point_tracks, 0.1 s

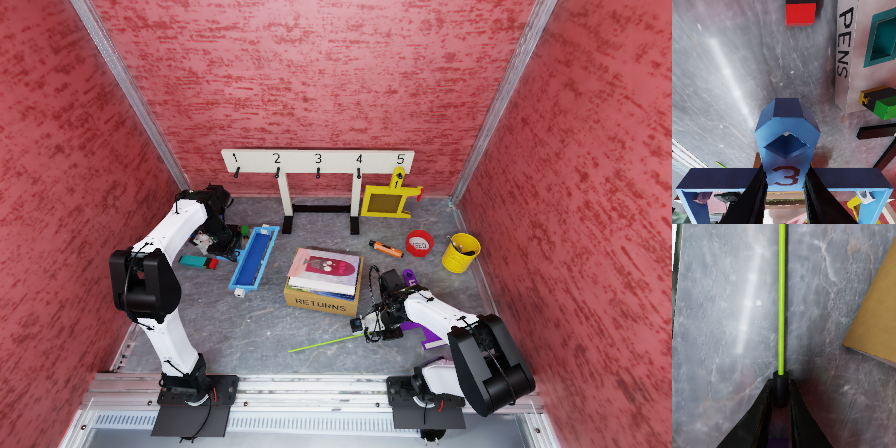R 120 328 851, -33 62 71, -22 -78 58, 15. L -318 96 880, 15 63 76, 17 -78 61, 34. Camera 881, 0 -63 -77
0: (394.0, 315.9, 0.766)
1: (376.9, 336.8, 0.841)
2: (373.4, 325.3, 0.861)
10: (217.7, 231.2, 0.789)
11: (238.9, 247.3, 0.897)
12: (232.3, 261.6, 0.864)

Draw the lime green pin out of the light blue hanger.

0: (394.4, 317.5, 0.764)
1: (376.7, 337.0, 0.841)
2: (374.7, 330.4, 0.853)
10: (220.6, 230.6, 0.795)
11: (239.8, 251.2, 0.892)
12: (237.4, 256.5, 0.880)
